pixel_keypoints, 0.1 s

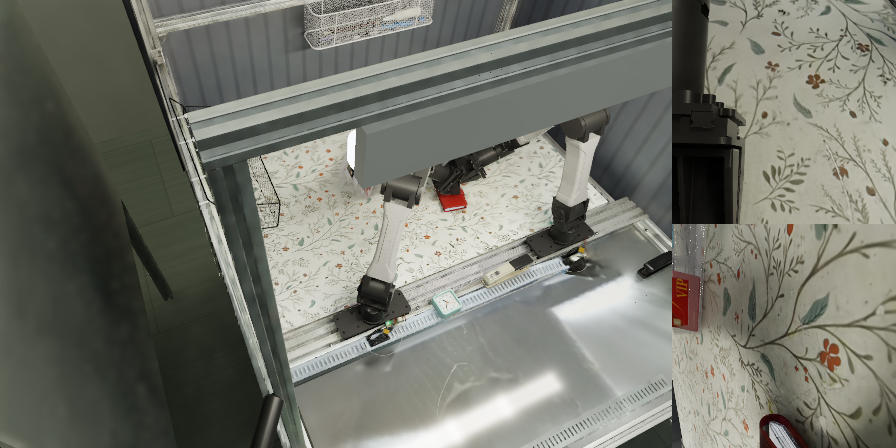R 378 -129 1521, -84 42 33, 51 46 73, 0. L 366 -105 1494, 85 21 49, 17 76 -63, 18. Camera 1173, 0 -60 -80

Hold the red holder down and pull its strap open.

R657415503620440508623445508 L590431499621450500619442494
